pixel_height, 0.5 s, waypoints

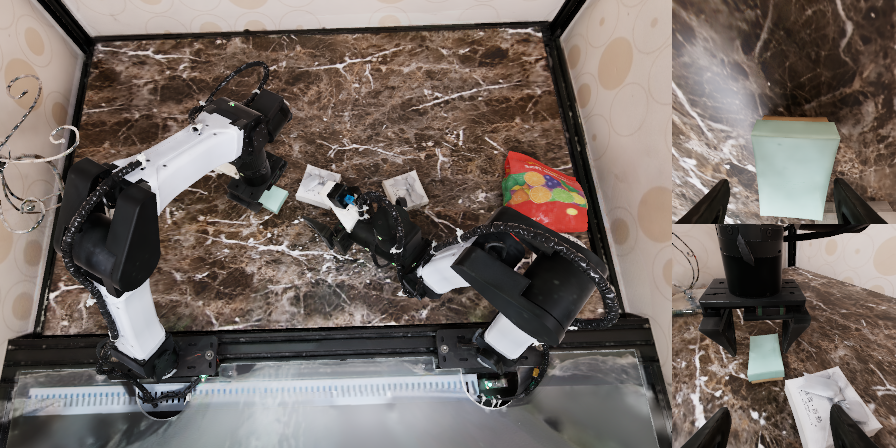R -40 719 263, -79 26 55, 57 0 82, 70. L -160 768 308, -2 100 -6, 45 7 89, 71. Camera 811, -1 95 30, 100 1 0

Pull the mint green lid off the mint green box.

R320206091500500500499 L266192032506502497495
